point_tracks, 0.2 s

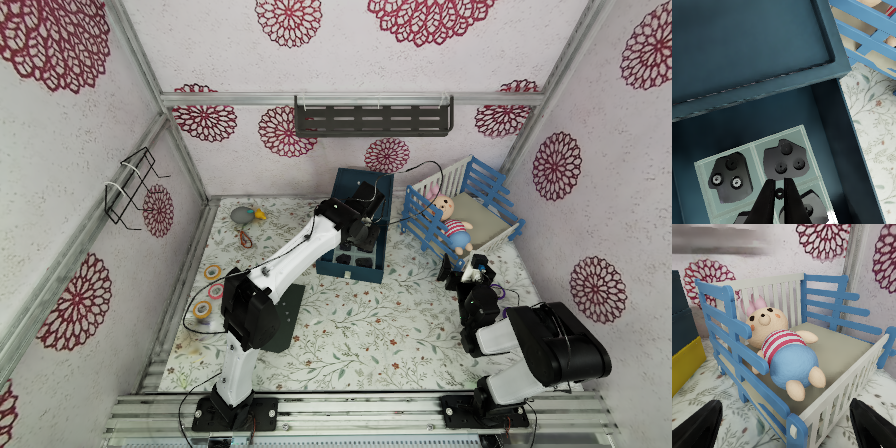R 368 105 874, 14 -74 66, 99 12 -8, 94. L 75 38 839, 26 19 95, 89 33 -31, 6. Camera 882, 0 -64 -77
0: (469.0, 297.2, 0.795)
1: (442.9, 257.6, 0.879)
2: (483.0, 262.6, 0.869)
10: (354.5, 230.3, 0.725)
11: (367.3, 239.5, 0.835)
12: (358.8, 236.3, 0.843)

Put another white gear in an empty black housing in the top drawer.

0: (469.0, 297.2, 0.795)
1: (442.9, 257.5, 0.879)
2: (483.0, 262.6, 0.869)
10: (357.3, 232.6, 0.744)
11: (366.4, 242.0, 0.855)
12: (359.9, 239.6, 0.861)
